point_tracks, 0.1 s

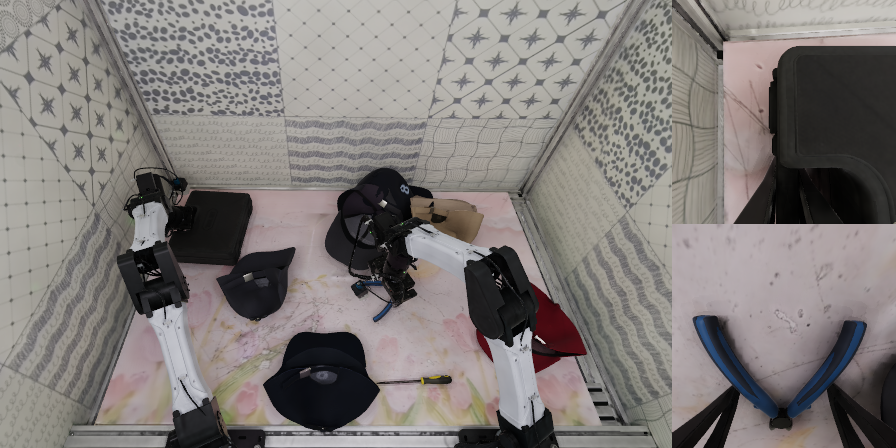R 137 176 972, -9 65 76, -46 -70 54, 92. L -454 -9 1107, 4 11 99, 100 6 -5, 17. Camera 884, 1 -63 -78
0: (396.8, 264.6, 0.881)
1: (398.5, 306.9, 0.942)
2: (376.2, 273.6, 1.003)
10: (167.9, 215.6, 0.988)
11: (193.6, 221.3, 1.106)
12: (181.6, 220.6, 1.108)

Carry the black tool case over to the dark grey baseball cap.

0: (396.8, 265.8, 0.886)
1: (396.2, 304.2, 0.952)
2: (378.6, 277.9, 1.000)
10: (166.8, 213.6, 0.981)
11: (190.2, 218.4, 1.100)
12: (183.1, 217.9, 1.101)
